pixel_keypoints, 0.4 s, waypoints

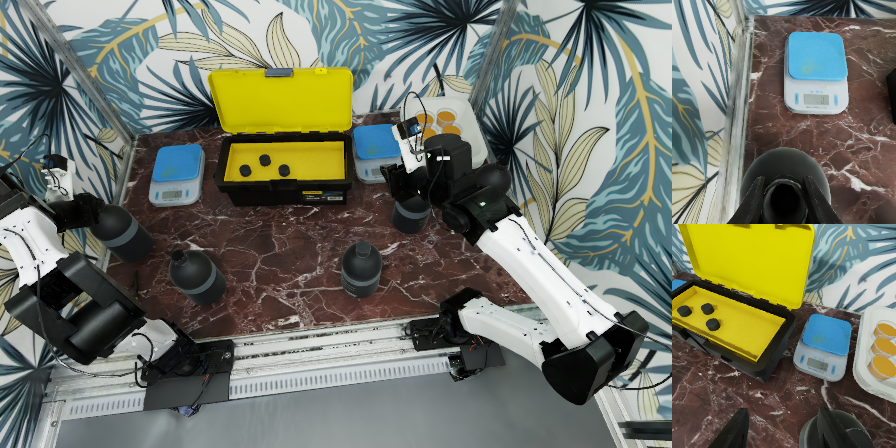R 123 -122 739, -39 -43 81, 89 -41 21, 46. L -543 -41 791, -3 -24 97, 99 -13 0, 24. Camera 852, -2 -51 -86

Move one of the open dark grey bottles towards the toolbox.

R593442500544423499573403501 L211479477257455477245457476
